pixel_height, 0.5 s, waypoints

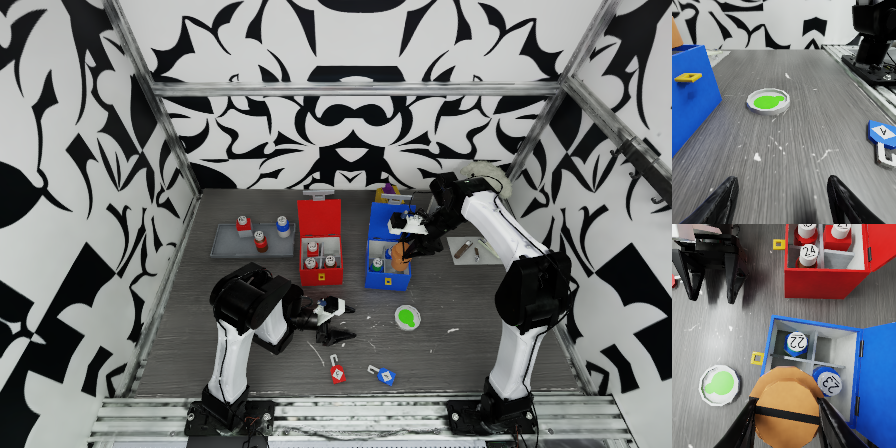R 194 716 499, -57 82 -5, -8 0 100, 41. L 50 857 349, 98 20 1, 1 0 -100, 64. Camera 892, 1 78 63, 100 -1 0

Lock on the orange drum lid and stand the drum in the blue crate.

R401255141500500499489 L350323034500500500499
